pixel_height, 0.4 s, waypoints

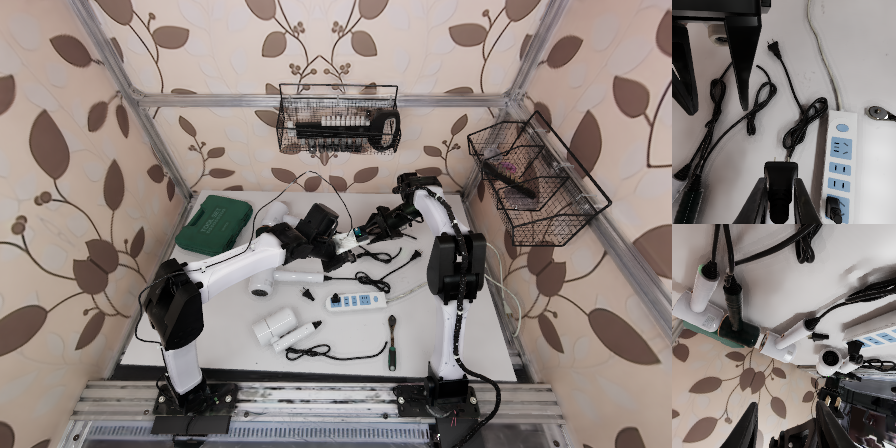R 90 711 531, -73 68 -6, 36 31 -88, 39. L 29 699 452, 61 74 27, 24 15 -96, 18. Camera 878, -1 78 63, 100 1 0

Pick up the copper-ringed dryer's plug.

R404238116518490435507 L347291093473512558482
